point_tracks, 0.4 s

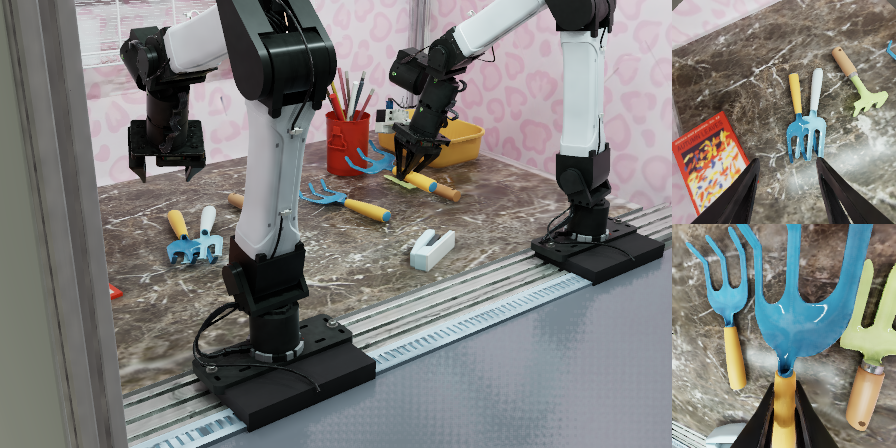R 132 -97 1480, -34 86 38, 74 -1 68, 20. L -259 -78 1197, -19 56 81, 97 -3 25, 58. Camera 562, 1 -92 -40
0: (430.3, 114.3, 1.434)
1: (398.5, 172.0, 1.467)
2: (412.8, 172.8, 1.494)
10: (167.4, 120.8, 1.100)
11: (192.1, 172.8, 1.207)
12: (139.6, 173.7, 1.187)

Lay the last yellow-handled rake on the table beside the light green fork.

0: (427.7, 127.9, 1.443)
1: (399.8, 185.5, 1.479)
2: (407.0, 186.0, 1.492)
10: (167.4, 120.8, 1.100)
11: (192.1, 172.7, 1.207)
12: (139.7, 173.6, 1.187)
